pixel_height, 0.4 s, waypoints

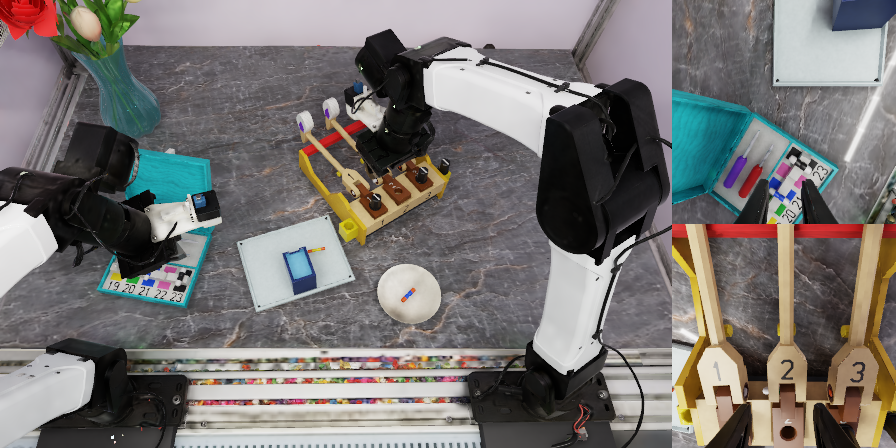R 89 615 479, -11 98 15, 82 0 57, 43. L -228 599 315, 26 93 27, 34 17 -93, 22. Camera 709, 1 86 51, 100 -1 0

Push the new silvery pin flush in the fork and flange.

R382169080500499500501 L175246110500500500501
